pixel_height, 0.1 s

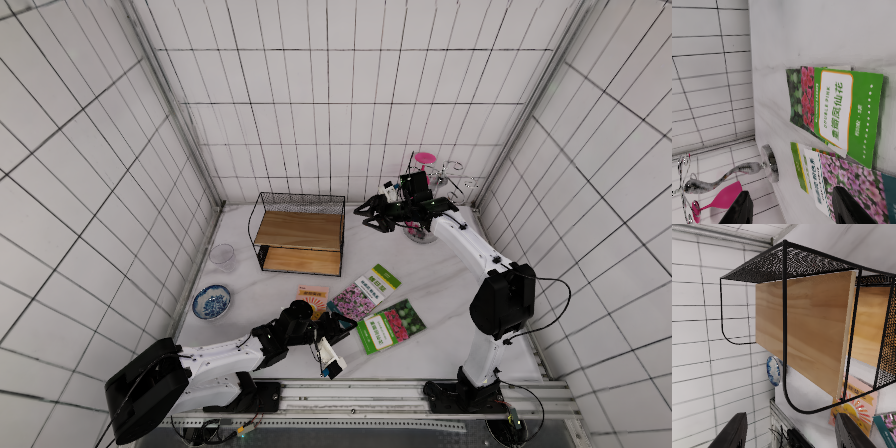R 77 615 554, -82 49 29, 51 86 -2, 54. L 33 772 276, 89 40 23, -39 91 -10, 49. Camera 889, 0 76 65, 100 0 0

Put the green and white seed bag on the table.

done
